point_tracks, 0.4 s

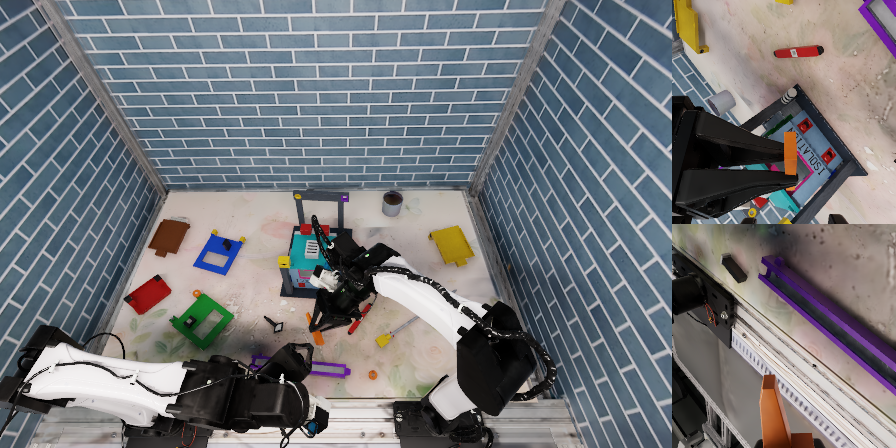R -42 231 729, -61 70 37, 71 27 65, 19. L -66 262 651, 43 -10 90, -62 69 37, 34. Camera 875, -2 -63 -78
0: (350.7, 293.6, 0.684)
1: (310.7, 326.3, 0.716)
2: (323.7, 327.3, 0.741)
10: (265.7, 387.9, 0.544)
11: (295.2, 361.8, 0.662)
12: (310.9, 347.0, 0.641)

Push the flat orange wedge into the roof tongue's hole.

0: (350.5, 292.7, 0.683)
1: (313.6, 325.6, 0.721)
2: (320.3, 326.2, 0.734)
10: (265.9, 387.9, 0.543)
11: (295.5, 361.7, 0.661)
12: (310.9, 347.0, 0.641)
